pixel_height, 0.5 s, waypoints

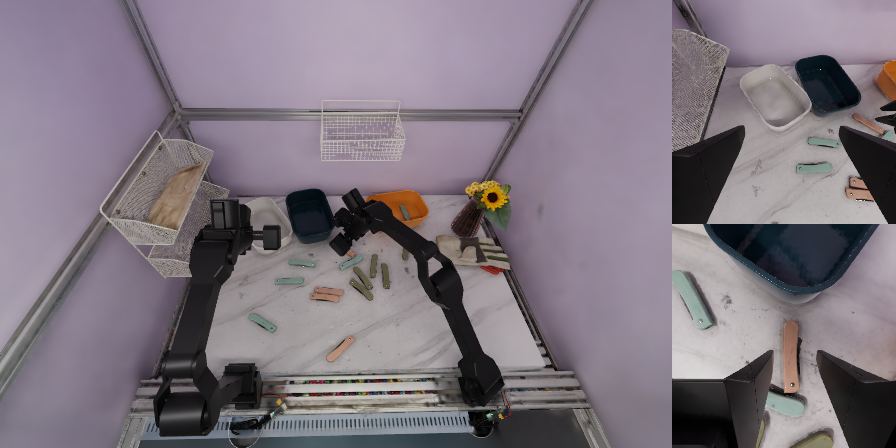R 41 807 592, -34 90 28, 62 -1 78, 39. L -227 610 467, 0 66 75, 100 1 0, 86. Camera 881, 1 77 63, 100 -1 0

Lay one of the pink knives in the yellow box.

R345248019493500494499 L251232271
